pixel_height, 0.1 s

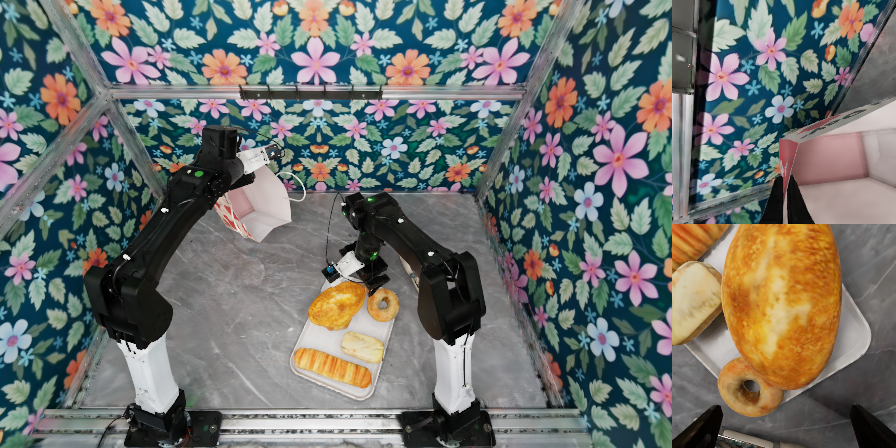R 64 766 438, -11 98 -14, -52 6 85, 92. L -238 566 670, 1 49 87, 33 82 -47, 3. Camera 890, 0 78 63, 100 0 0

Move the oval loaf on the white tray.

R356285089499498506501 L243160323500500500497
